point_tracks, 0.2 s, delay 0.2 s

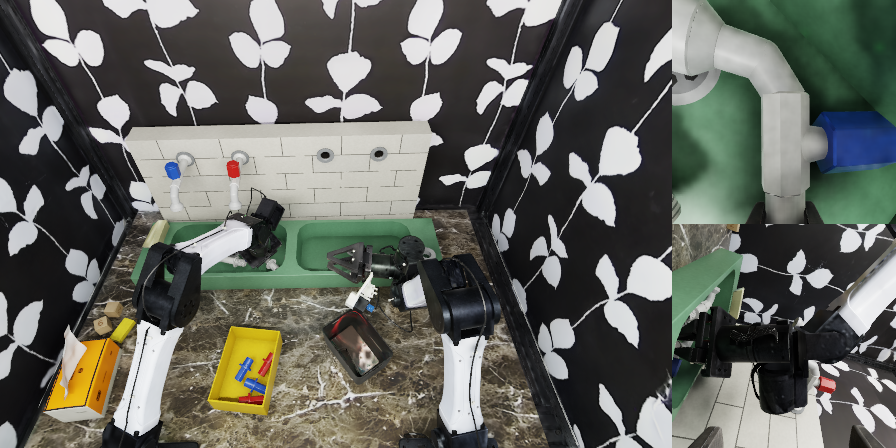R -7 88 879, -99 -10 3, 1 -40 -92, 70. L -215 88 1070, -14 30 94, 71 -64 31, 18. Camera 889, 0 -67 -74
0: (383.4, 266.3, 0.875)
1: (332.8, 266.6, 0.920)
2: (333.0, 255.1, 0.838)
10: (259.3, 244.2, 0.956)
11: (266.6, 250.0, 1.076)
12: (256.5, 258.8, 1.064)

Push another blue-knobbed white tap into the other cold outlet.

0: (383.1, 263.7, 0.873)
1: (332.5, 262.4, 0.919)
2: (332.7, 252.3, 0.834)
10: (256.6, 243.9, 0.936)
11: (264.0, 245.3, 1.056)
12: (258.9, 250.3, 1.052)
